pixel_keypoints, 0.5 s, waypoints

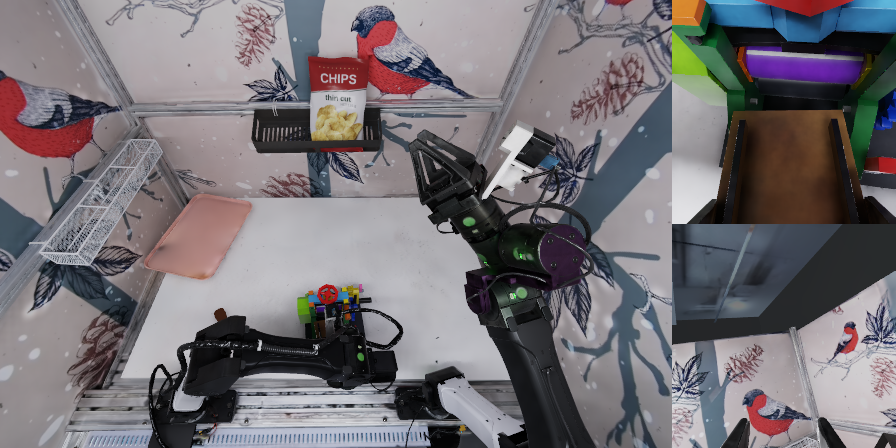R 113 -103 380, -63 -76 -13, 46 -51 73, 33. L -9 306 772, -18 2 98, 98 -12 18, 78. Camera 881, -1 -64 -77

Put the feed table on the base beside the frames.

R638488501581392501591374501 L510699505511667499490673510
